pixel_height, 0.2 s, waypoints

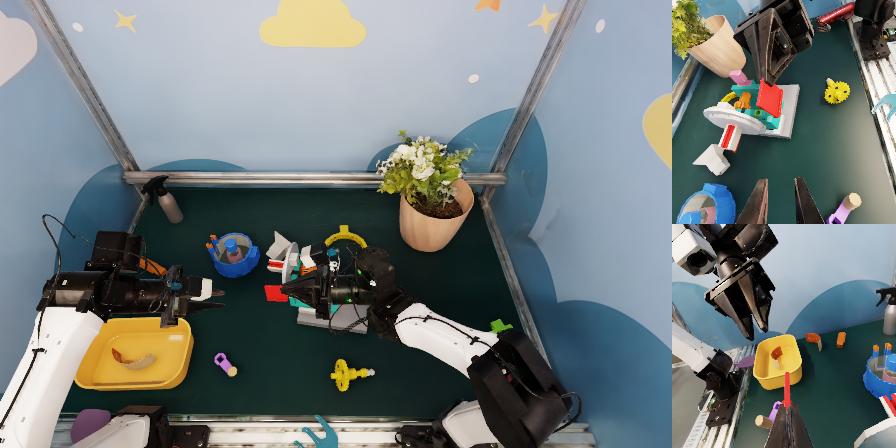R -95 645 355, -100 7 5, 7 23 97, 3. L -227 624 322, 82 52 22, 6 31 -95, 21. Camera 898, 0 77 63, 100 0 0

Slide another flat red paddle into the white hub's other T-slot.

R268296249545489509497 L216299273499500502501
